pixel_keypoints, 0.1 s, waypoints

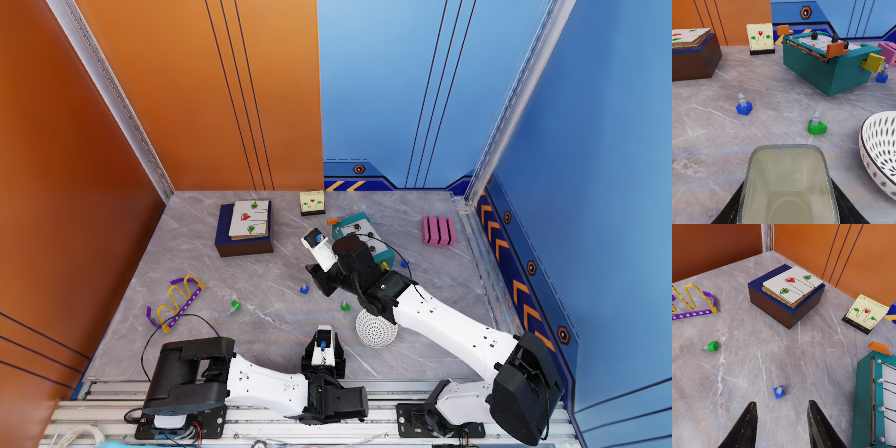R -51 96 773, -61 -13 78, 67 -62 42, 35. L -26 291 806, 4 -55 83, 100 5 -2, 45. Camera 879, 0 -65 -76

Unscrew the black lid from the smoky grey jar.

R510576501467576494492543512 L484737490499669492477667491
